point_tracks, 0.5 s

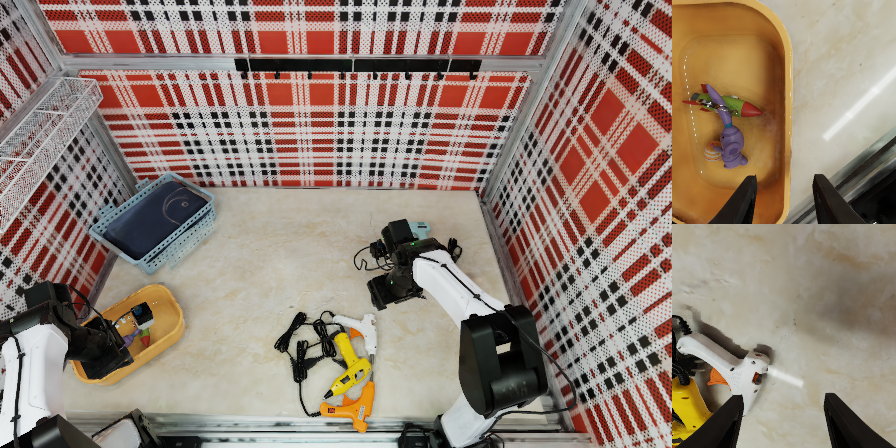R 123 178 895, -15 50 85, 92 -25 31, 59. L -451 272 783, 10 44 89, 65 65 -40, 40. Camera 894, 1 -64 -77
0: (402.1, 279.3, 0.793)
1: (372.4, 303.1, 0.883)
2: (400.9, 292.9, 0.907)
10: (81.9, 343.9, 0.676)
11: (128.3, 364.0, 0.771)
12: (116.4, 341.7, 0.795)

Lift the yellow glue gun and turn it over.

0: (389.0, 299.9, 0.748)
1: (356.7, 319.3, 0.840)
2: (386.2, 307.5, 0.867)
10: (80.4, 343.2, 0.671)
11: (127.6, 363.8, 0.766)
12: (115.7, 341.3, 0.790)
